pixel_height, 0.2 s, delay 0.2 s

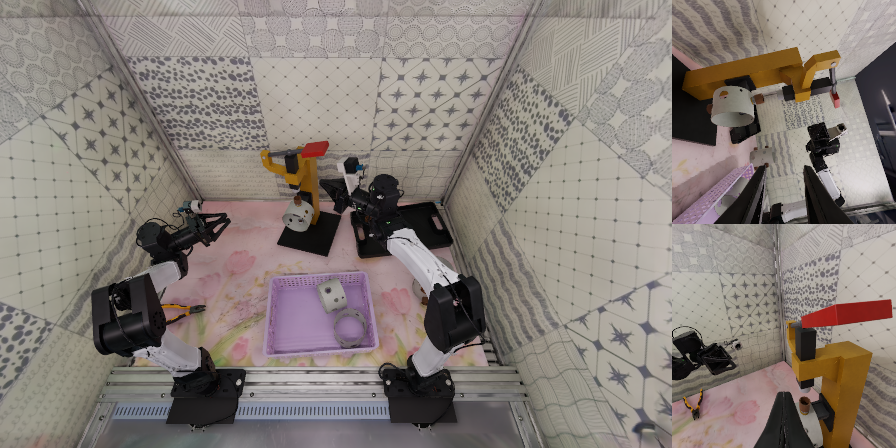R -30 495 549, -86 -7 50, 50 5 87, 0. L -345 615 517, 82 -7 56, 5 -98 -19, 32. Camera 895, 0 78 63, 100 -1 0

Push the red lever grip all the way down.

R338143505501489509500 L224219280500500500499
